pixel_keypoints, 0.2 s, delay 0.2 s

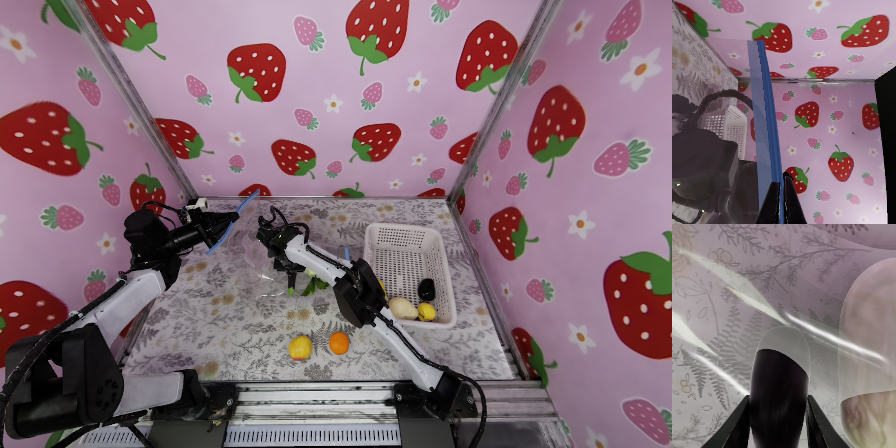R -149 148 870, -3 39 92, 100 5 2, 42. L -270 -20 650, 82 -43 36, 0 -65 -76, 3. Camera 796, 0 -64 -77

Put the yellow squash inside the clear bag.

R453548485448560489469562488 L351520500397486505400491495
